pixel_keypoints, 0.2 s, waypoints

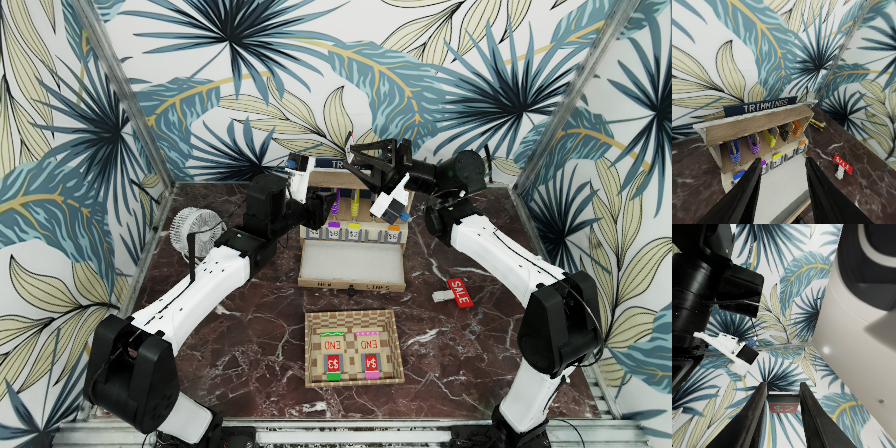R 31 -118 649, -95 -24 -19, 30 -53 -79, 31. L -26 -64 795, 60 -42 69, 80 29 -52, 43. Camera 879, 2 -62 -78

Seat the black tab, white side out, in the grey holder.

R571433517507418506515398508 L432486448494468425472452447
